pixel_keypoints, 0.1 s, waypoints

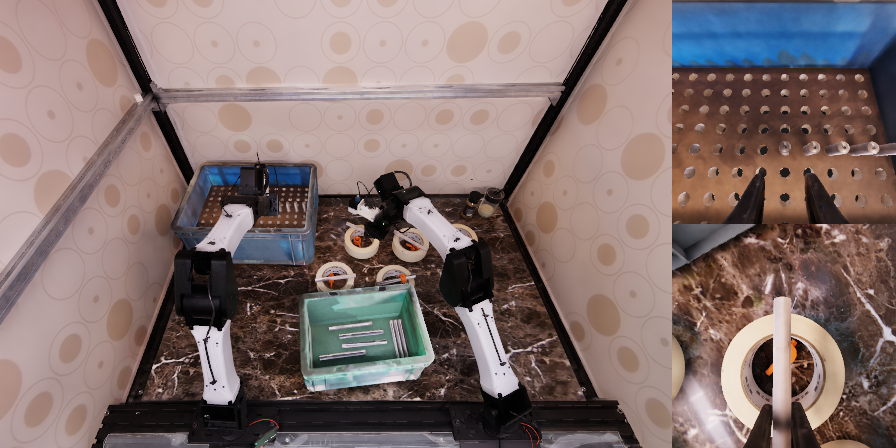R 104 28 1027, -38 39 84, 52 -66 55, 11. L -215 -63 1004, 1 -10 99, 100 1 -1, 31. Camera 886, 0 -64 -77

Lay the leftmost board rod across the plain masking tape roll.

R552493507530518508534511503 L422471499439469499425469499
